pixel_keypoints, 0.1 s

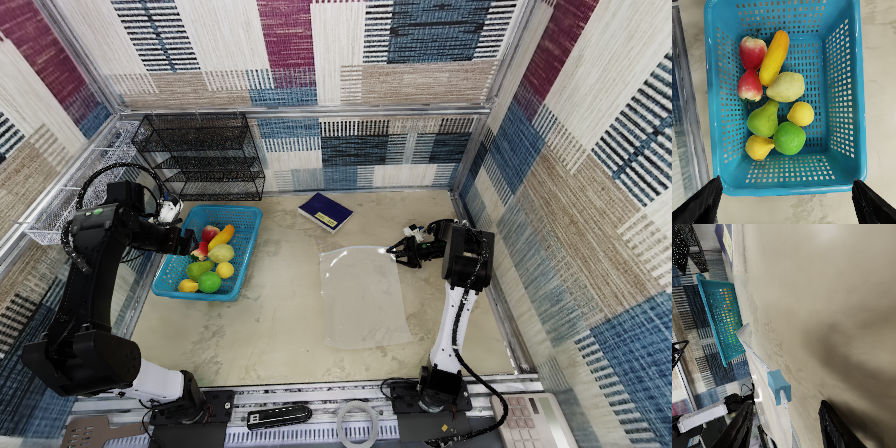R 193 105 998, -89 16 42, 41 65 63, 46. L -418 53 773, 8 24 97, 99 9 -10, 92. Camera 883, -2 -62 -79

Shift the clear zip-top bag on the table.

R591535493555541511557546483 L312516500
